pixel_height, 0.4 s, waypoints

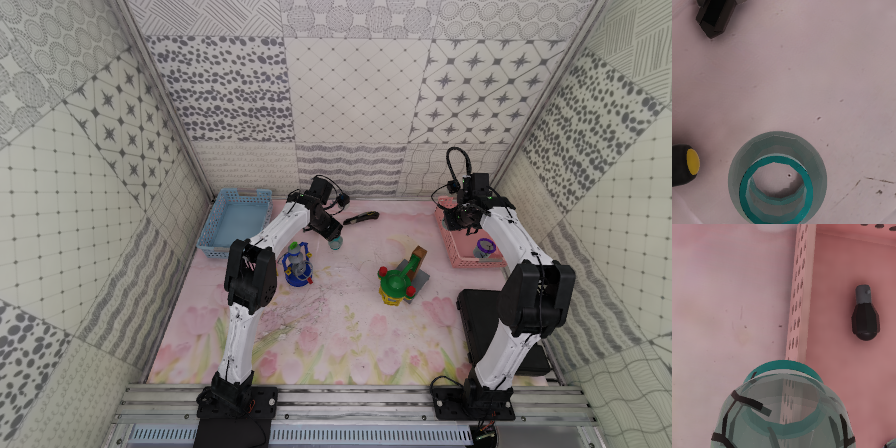R 392 711 597, 9 84 53, 97 -19 13, 34. L -7 771 602, 34 88 33, 70 0 -71, 53. Camera 886, 1 77 63, 100 -1 0

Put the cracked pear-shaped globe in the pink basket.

R482221138489512503495 L332230115500500500501
